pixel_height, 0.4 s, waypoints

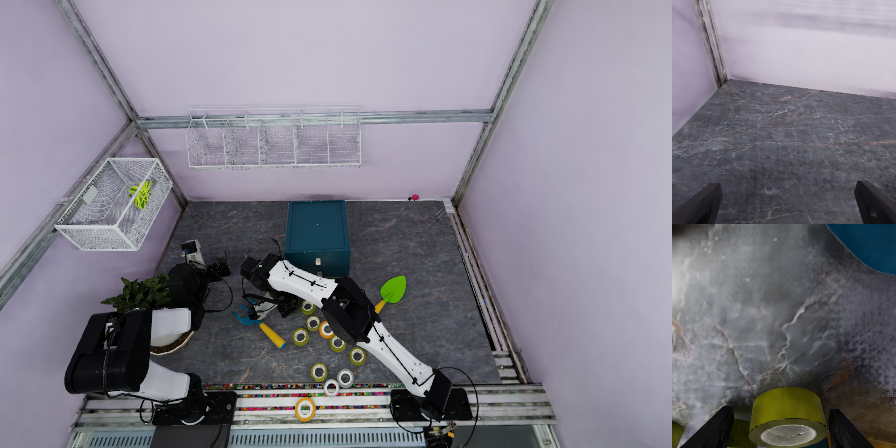R -157 883 404, 12 98 14, -53 -5 85, 68. L -410 770 508, -11 27 96, 99 -7 14, 92. Camera 899, -1 77 64, 100 1 0

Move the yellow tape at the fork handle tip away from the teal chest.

R290301017501500501499 L209256129
